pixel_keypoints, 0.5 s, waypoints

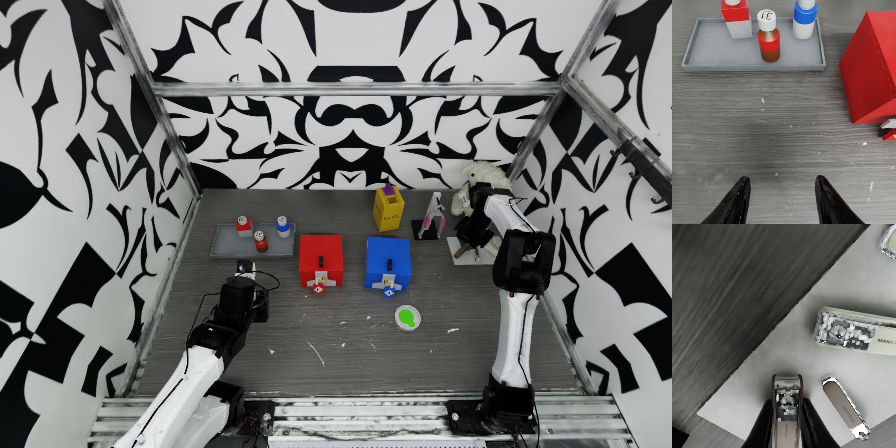R 432 70 1076, 5 58 81, 69 57 -45, 17. L -214 188 851, -2 -14 99, 100 0 2, 46. Camera 892, 1 -63 -78

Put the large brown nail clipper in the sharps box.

R645496458630522463637529468 L413615507442590501414586508
